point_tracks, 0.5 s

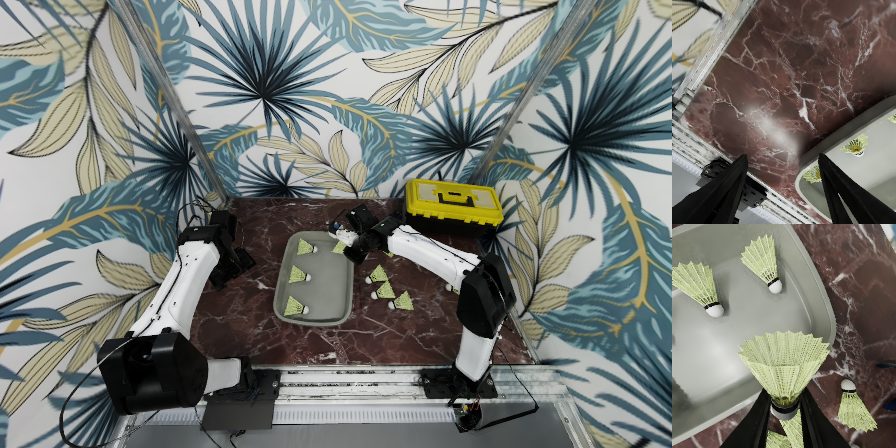R 49 98 785, -32 32 89, 54 -71 45, 29. L -299 158 685, -13 52 84, 71 -55 45, 73. Camera 798, 2 -62 -78
0: (365.1, 243.7, 0.678)
1: (346.4, 257.7, 0.774)
2: (353.6, 246.8, 0.796)
10: (226.2, 261.0, 0.584)
11: (250.8, 266.4, 0.706)
12: (222.9, 286.5, 0.664)

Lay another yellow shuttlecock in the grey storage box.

0: (342.6, 241.6, 0.701)
1: (327.7, 257.6, 0.792)
2: (330.1, 249.5, 0.809)
10: (226.1, 260.8, 0.584)
11: (250.8, 266.3, 0.706)
12: (222.8, 286.5, 0.664)
